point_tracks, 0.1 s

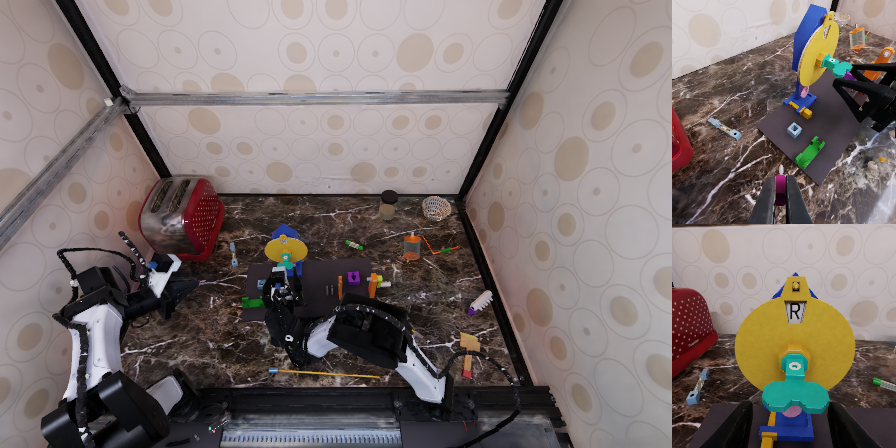R -144 137 839, -9 -77 63, 100 -6 6, 53. L -363 150 756, 60 -22 77, 74 51 -44, 9. Camera 885, 0 -64 -77
0: (283.2, 314.4, 0.763)
1: (271.2, 274.1, 0.837)
2: (297.4, 272.2, 0.841)
10: (139.0, 303.6, 0.664)
11: (194.8, 287.1, 0.750)
12: (188.8, 280.2, 0.762)

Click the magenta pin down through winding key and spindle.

0: (283.9, 318.8, 0.751)
1: (272.1, 277.2, 0.824)
2: (298.6, 275.7, 0.829)
10: (139.0, 303.6, 0.664)
11: (193.9, 286.0, 0.752)
12: (189.7, 281.2, 0.760)
